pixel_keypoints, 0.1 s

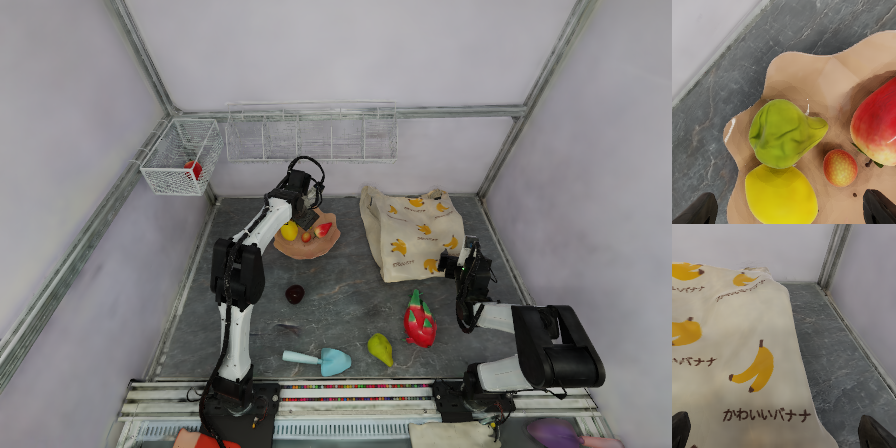R 402 97 906, 26 -51 82, 96 11 -24, 96. L -122 -36 989, 0 9 100, 75 66 -6, 82. Camera 882, -1 -64 -77

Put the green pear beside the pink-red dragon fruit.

R629583500606542500644549500 L459477501475501501452469501
